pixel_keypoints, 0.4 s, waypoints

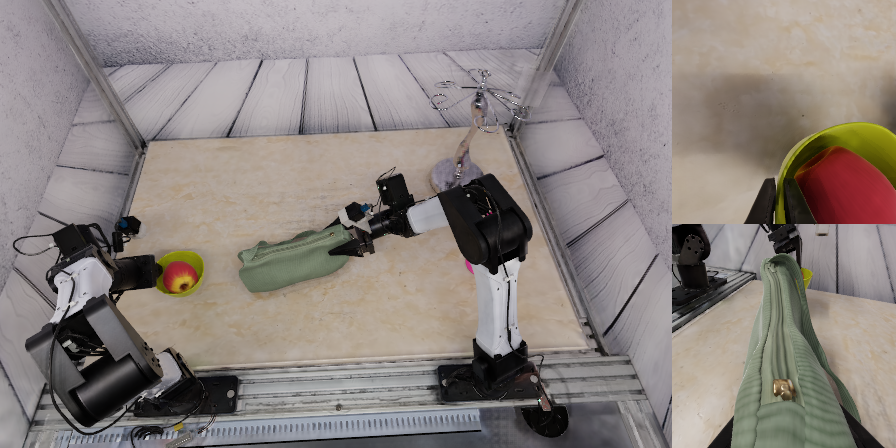R -11 39 938, -94 32 5, -27 -85 46, 49. L -399 102 898, 17 4 98, 98 -12 -17, 4. Camera 892, -2 -56 -83

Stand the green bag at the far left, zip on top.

R543484476494518486492503466 L283576500325568501317570499
